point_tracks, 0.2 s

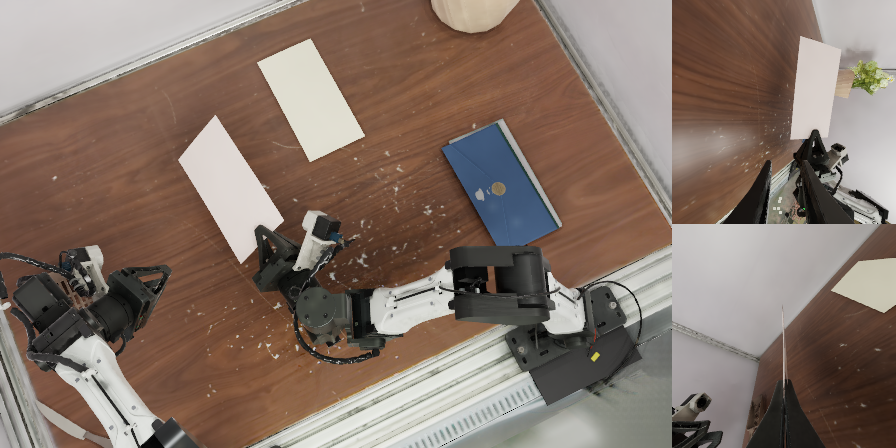R -114 15 1306, -54 -75 37, 57 0 82, 2. L -265 83 1261, 52 -44 73, 38 -65 -66, 32. Camera 1398, 0 -29 -96
0: (303.8, 293.7, 1.261)
1: (258.7, 233.8, 1.297)
2: (267.6, 233.6, 1.315)
10: (102.7, 320.5, 1.173)
11: (164.5, 268.5, 1.244)
12: (156.2, 289.5, 1.278)

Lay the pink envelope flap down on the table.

0: (281.6, 282.8, 1.266)
1: (241.5, 224.6, 1.314)
2: (249.7, 226.3, 1.331)
10: (103.8, 321.2, 1.174)
11: (165.6, 268.9, 1.245)
12: (157.4, 290.4, 1.279)
